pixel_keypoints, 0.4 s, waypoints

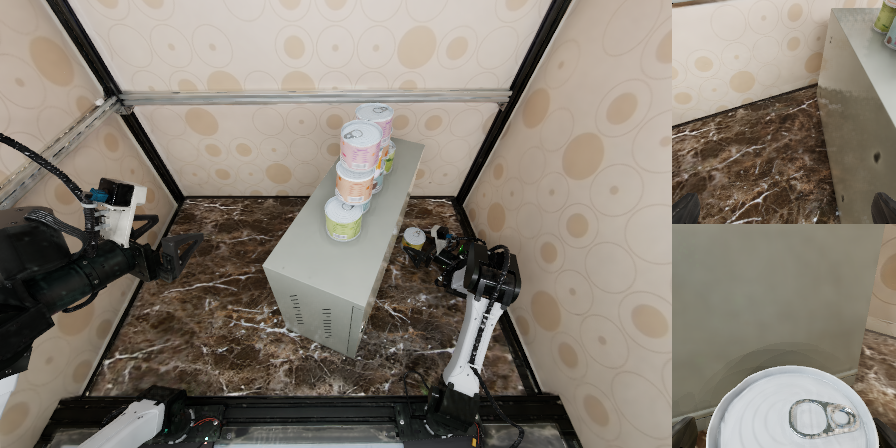R 272 58 938, -74 -50 44, 67 -52 53, 97. L -286 11 474, 37 -40 84, 92 31 -26, 97. Camera 799, 0 -64 -77

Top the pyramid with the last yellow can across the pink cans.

R605551514566534520582508509 L262564500365526498312493501
